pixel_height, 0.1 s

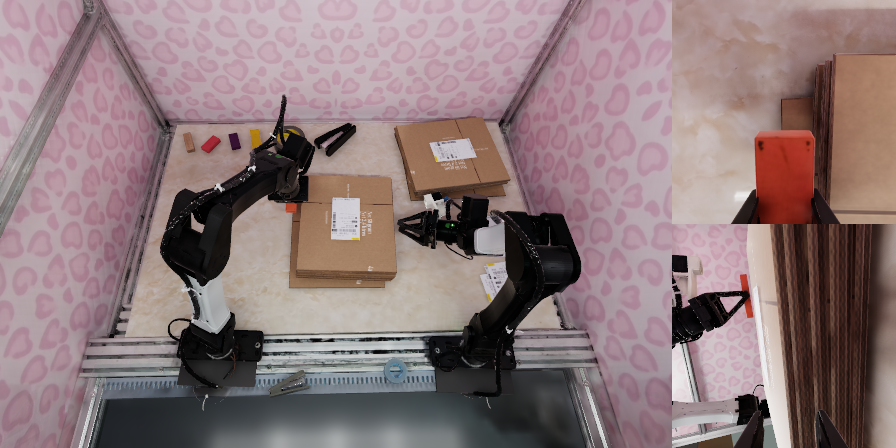R 194 866 463, -93 25 26, 24 97 -9, 31. L -111 853 548, -1 94 34, 100 1 0, 29. Camera 941, 1 88 48, 100 -1 0

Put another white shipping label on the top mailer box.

R404226075500500500499 L292199083497502500484
